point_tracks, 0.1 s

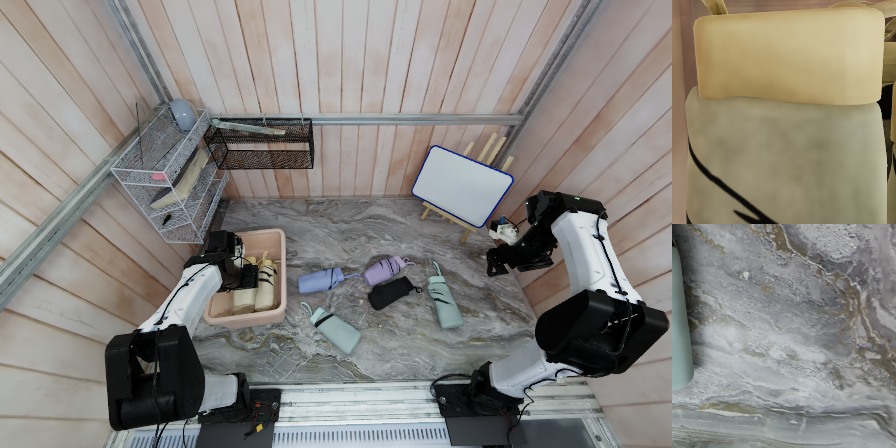R 467 127 681, 0 64 77, 99 -12 10, 85. L -288 178 776, -4 35 94, 99 -9 8, 65. Camera 800, 0 -63 -77
0: (532.9, 244.9, 0.589)
1: (488.7, 273.0, 0.675)
2: (523.8, 267.5, 0.686)
10: (230.0, 275.2, 0.664)
11: (257.7, 279.5, 0.779)
12: (229.8, 282.6, 0.773)

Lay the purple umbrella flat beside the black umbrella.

0: (504.1, 241.9, 0.604)
1: (469.0, 275.6, 0.679)
2: (493.8, 258.6, 0.713)
10: (220.9, 266.6, 0.615)
11: (251.6, 276.0, 0.727)
12: (222.2, 276.9, 0.723)
